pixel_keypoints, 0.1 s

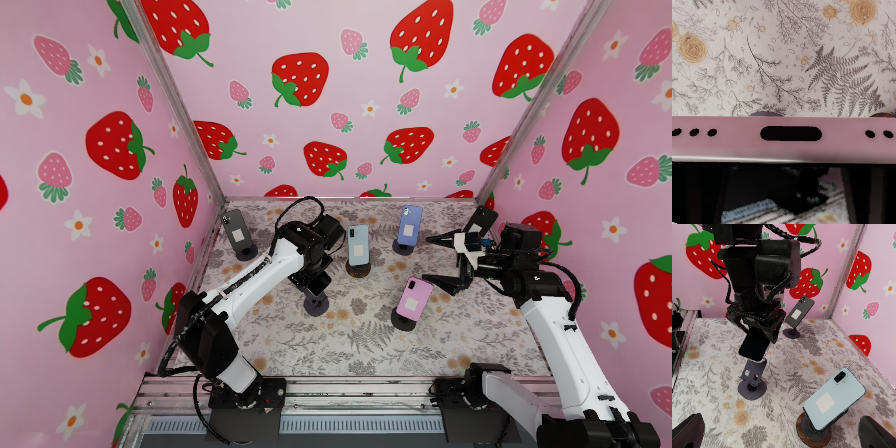R 223 81 643, -95 -11 30, 25 -84 49, 96. L -78 138 783, -11 37 92, 68 -65 34, 71. Camera 888, 0 -63 -77

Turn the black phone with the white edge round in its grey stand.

R644559498586582487592508473 L469548449491551443472584461
